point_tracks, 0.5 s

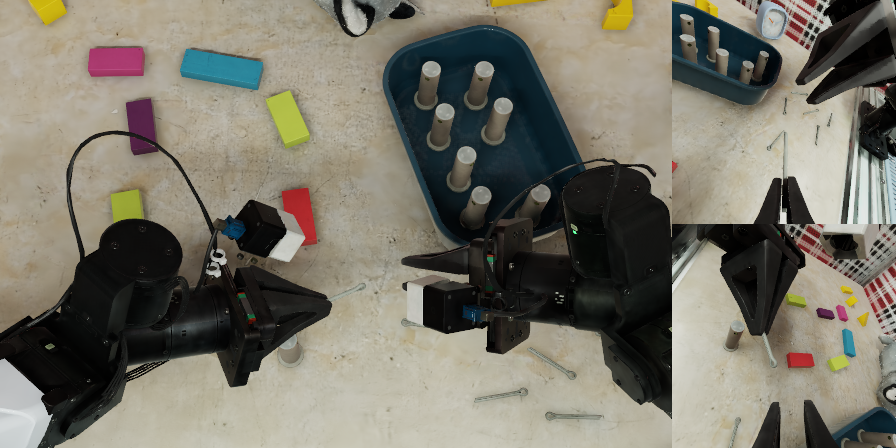R 72 43 738, -84 -7 53, 0 -99 -14, 15. L -19 73 754, 89 -6 46, 38 65 -66, 3. Camera 853, 0 -36 -93
0: (556.5, 289.5, 0.674)
1: (419.4, 294.2, 0.740)
2: (419.7, 253.8, 0.735)
10: (182.2, 322.5, 0.700)
11: (319.6, 316.3, 0.747)
12: (309.9, 297.5, 0.762)

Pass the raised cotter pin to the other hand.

0: (550.7, 290.6, 0.749)
1: (413.8, 315.6, 0.767)
2: (413.3, 276.8, 0.779)
10: (196.2, 281.9, 0.728)
11: (324.9, 311.4, 0.771)
12: (325.3, 290.1, 0.779)
